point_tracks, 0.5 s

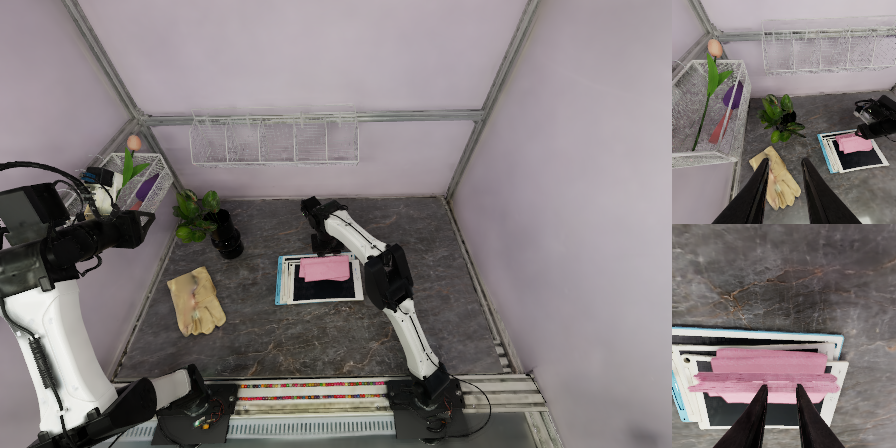R -25 99 949, 2 51 86, 99 -12 5, 30. L -419 -14 590, 6 -31 95, 100 6 -5, 33. Camera 874, 0 -64 -77
0: (327.0, 236.3, 0.845)
1: (321.4, 253.6, 0.947)
2: (335.9, 251.7, 0.950)
10: (90.2, 237.6, 0.477)
11: (152.9, 218.3, 0.589)
12: (129.4, 217.0, 0.592)

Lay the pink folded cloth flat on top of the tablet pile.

0: (335.9, 235.1, 0.828)
1: (329.1, 252.7, 0.929)
2: (341.7, 251.3, 0.933)
10: (126.4, 252.8, 0.499)
11: (182.4, 240.9, 0.615)
12: (163.0, 238.1, 0.620)
